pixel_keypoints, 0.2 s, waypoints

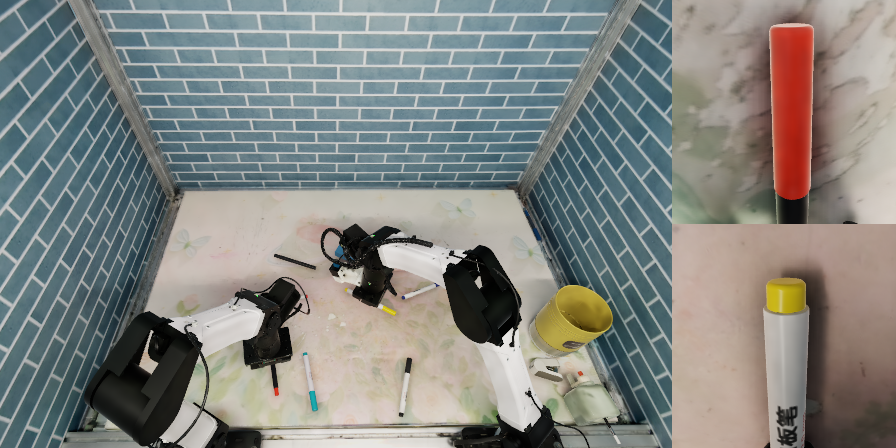R 89 198 959, -1 63 77, 49 -67 56, 11. L -149 317 860, -1 65 76, 97 -17 16, 39. Camera 880, 1 -63 -77

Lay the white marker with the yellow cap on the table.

R537576500531618503535608498 L430671500448698499426707501
